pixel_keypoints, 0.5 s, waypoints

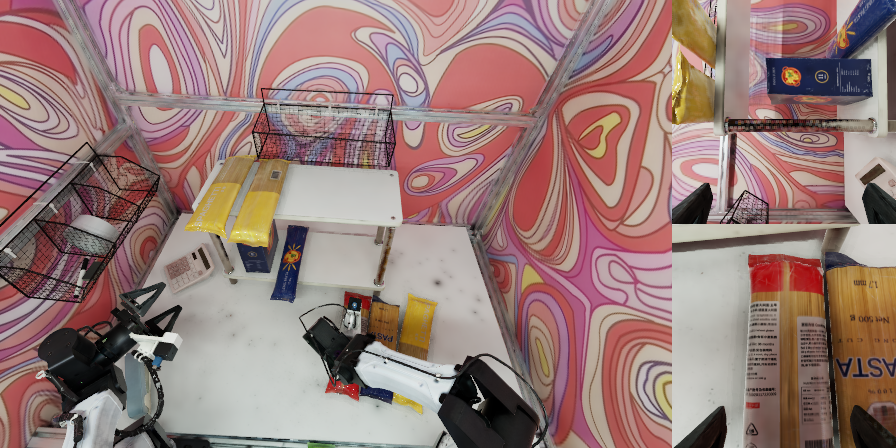R 37 296 803, 12 6 99, 98 17 -13, 77. L -380 171 690, 55 -60 58, -2 69 73, 93. Camera 861, 2 -68 -74

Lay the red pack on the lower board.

R514698500501669500534679500 L281679501343632504321592496
